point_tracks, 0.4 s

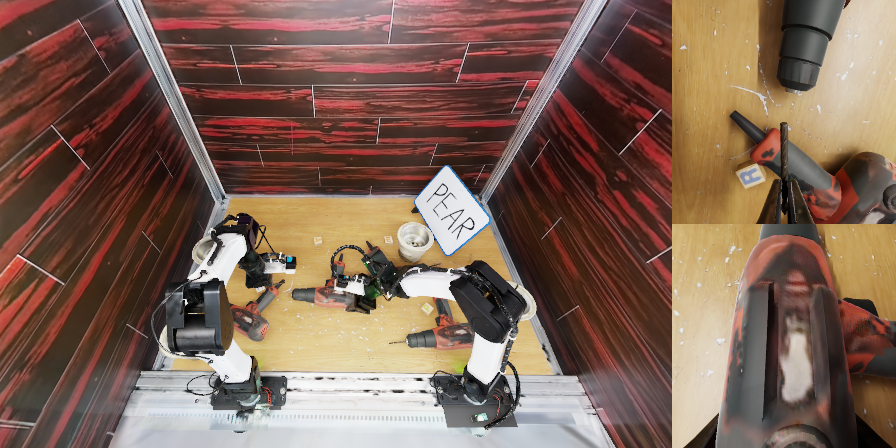R 44 244 921, -64 45 62, 6 -78 63, 68. L -209 184 878, 22 63 74, 15 73 -66, 4. Camera 897, -1 -63 -78
0: (376.5, 287.4, 0.846)
1: (349.1, 311.9, 0.893)
2: (349.9, 286.3, 0.949)
10: (251.8, 262.9, 0.789)
11: (268.9, 286.6, 0.870)
12: (269.0, 280.0, 0.886)

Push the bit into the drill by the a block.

0: (387.1, 295.2, 0.829)
1: (359.7, 317.0, 0.880)
2: (358.6, 303.0, 0.912)
10: (258.8, 276.9, 0.780)
11: (275.0, 300.1, 0.860)
12: (275.8, 294.2, 0.874)
